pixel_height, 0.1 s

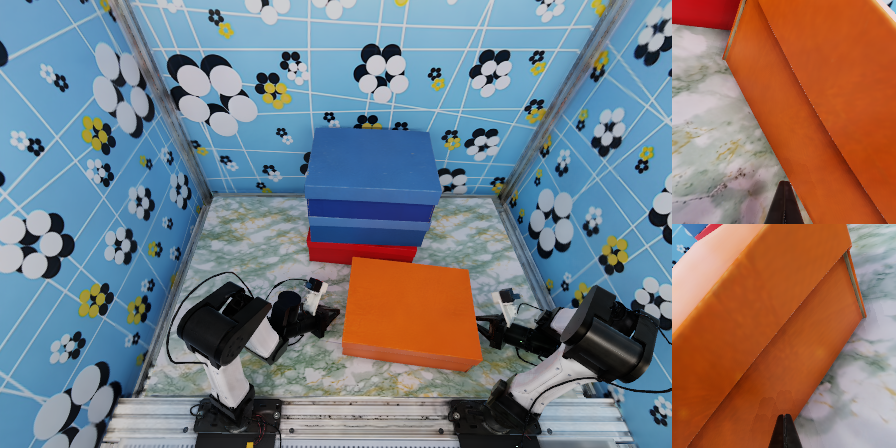R 383 845 343, -74 41 53, 67 53 52, 0. L -1 852 370, 79 42 44, 61 -53 -59, 0. Camera 885, 0 77 63, 100 0 0

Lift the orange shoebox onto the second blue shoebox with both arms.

R473321040500500500500 L336313033
